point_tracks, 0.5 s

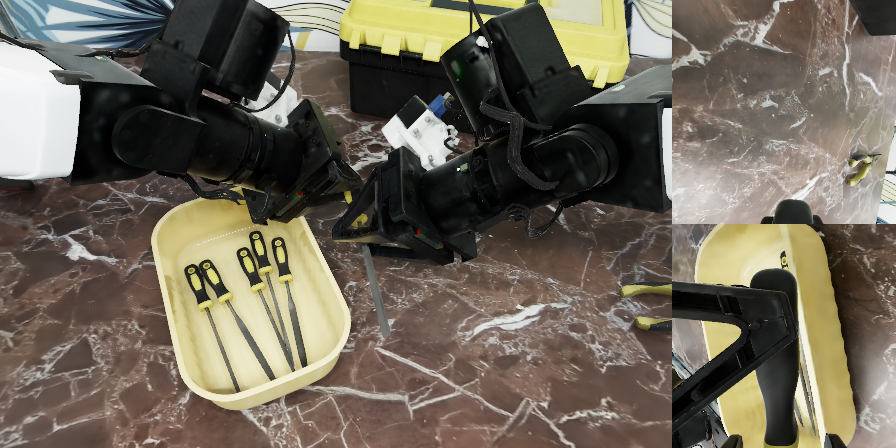R 22 13 446, -71 33 62, 70 37 61, 38. L 9 -39 477, 64 15 75, 69 -55 -48, 16. Camera 481, -1 -63 -78
0: (476.2, 189.0, 0.372)
1: (337.9, 226.0, 0.429)
2: (380.5, 248.5, 0.464)
10: (250.4, 152.9, 0.387)
11: (357.9, 173.4, 0.469)
12: (332.6, 194.8, 0.486)

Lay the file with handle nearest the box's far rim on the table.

0: (476.8, 188.4, 0.371)
1: (340.2, 225.5, 0.430)
2: (378.9, 245.9, 0.462)
10: (250.2, 153.4, 0.387)
11: (352.1, 178.6, 0.473)
12: (338.0, 190.5, 0.482)
